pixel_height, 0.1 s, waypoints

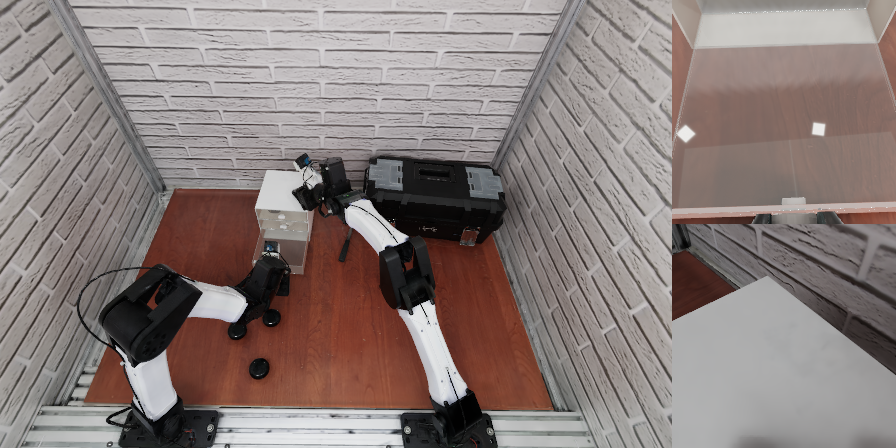R -93 727 722, -63 46 62, 70 -1 72, 44. L -160 853 509, 6 61 79, 100 0 -8, 20. Camera 884, 1 78 63, 100 -1 0

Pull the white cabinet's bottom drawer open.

R302190152497501498499 L276277031495500500487
